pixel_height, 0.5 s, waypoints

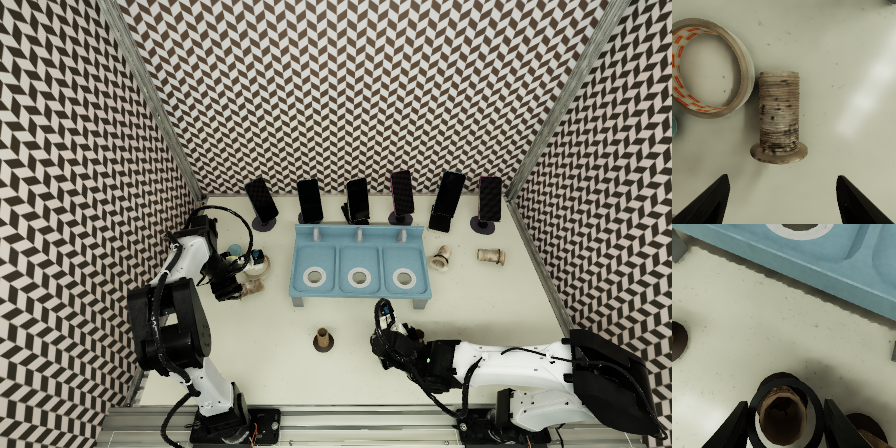R 116 825 308, -26 72 65, 91 -5 41, 48. L -289 808 442, 14 98 12, 43 5 -90, 73. Camera 892, -1 78 63, 100 1 0

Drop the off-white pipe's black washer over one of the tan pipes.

R385334067500500500484 L232281101504501501501
